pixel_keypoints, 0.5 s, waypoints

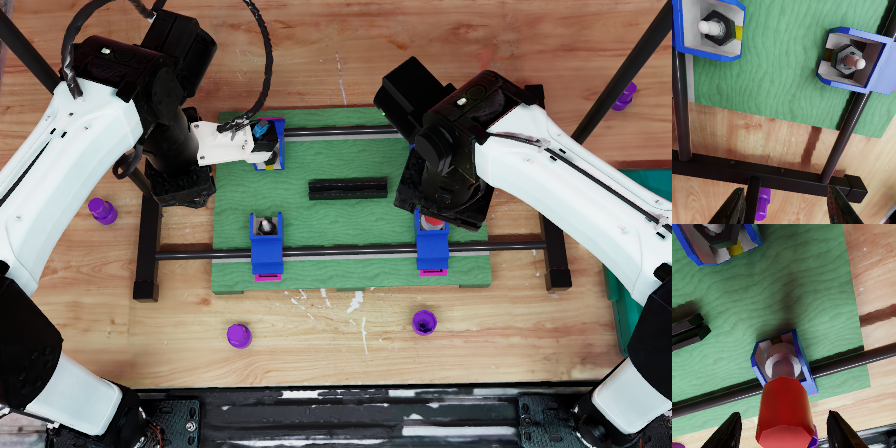R 127 -16 774, 3 33 94, 94 31 -14, 55. L -179 -54 777, 3 32 95, 24 92 -32, 49. Camera 846, -3 -32 -95

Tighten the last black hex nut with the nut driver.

R617412499586502482620441517 L332372500364475499355398501
